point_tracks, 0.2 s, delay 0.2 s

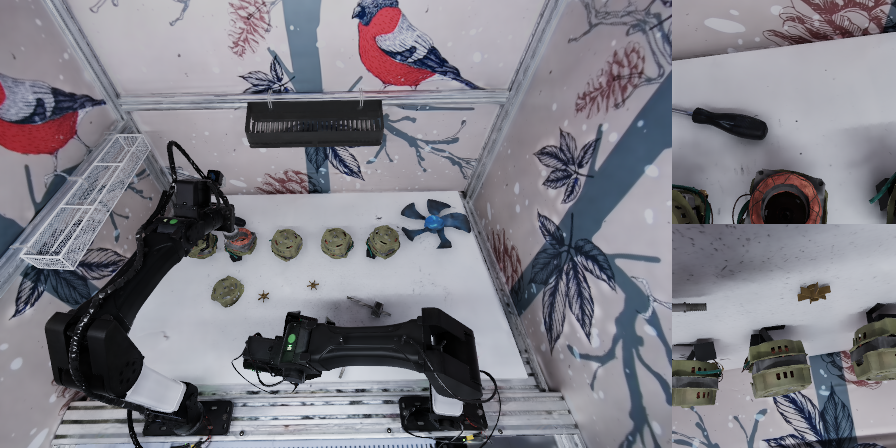R -56 228 746, 7 -17 98, -98 -22 3, 64. L -304 -33 846, 2 -20 98, 99 10 0, 7. Camera 880, -1 -64 -77
0: (304.1, 346.4, 0.628)
1: (329.6, 322.4, 0.744)
2: (295.7, 314.4, 0.747)
10: (206.3, 220.1, 0.729)
11: (230.1, 212.5, 0.846)
12: (220.1, 211.5, 0.846)

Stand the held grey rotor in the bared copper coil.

0: (304.0, 346.3, 0.628)
1: (329.5, 322.3, 0.744)
2: (295.8, 314.4, 0.747)
10: (212.5, 209.9, 0.755)
11: (233.6, 203.8, 0.873)
12: (226.5, 203.0, 0.873)
